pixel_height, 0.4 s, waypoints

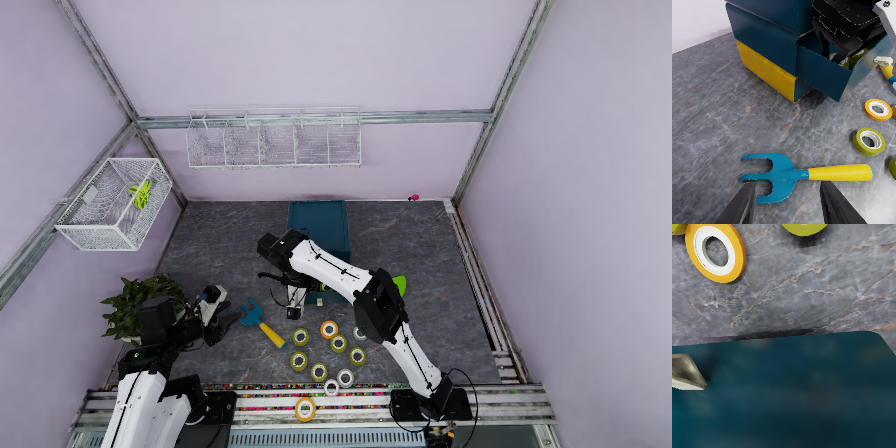R -91 784 411, 14 98 17, -98 11 19, 41. L -289 753 321, 58 50 64, 75 0 -67, 45. Camera 899, -1 77 64, 100 1 0

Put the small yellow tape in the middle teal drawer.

R308285119501500501459 L232310146500500500501
